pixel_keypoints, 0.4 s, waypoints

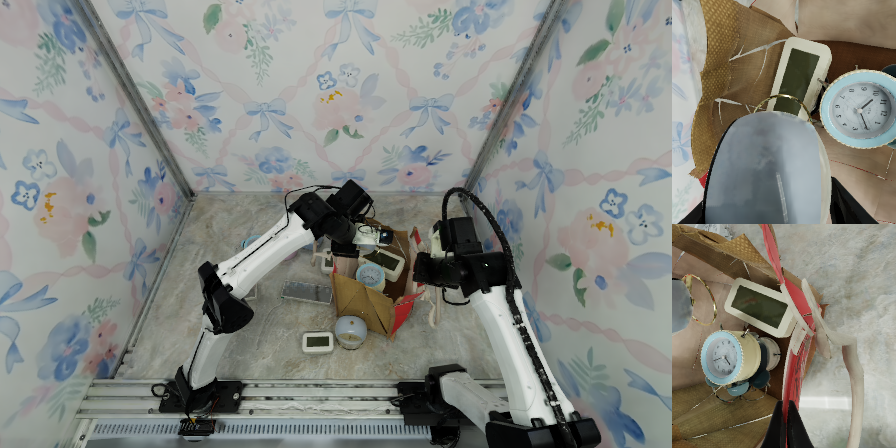R 213 118 723, -17 17 97, 96 24 13, 3. L 57 46 788, 38 28 88, -16 96 -23, 66. Camera 884, 0 -63 -78

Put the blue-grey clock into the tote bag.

R610569500581569501588571499 L514516551529540550531518536
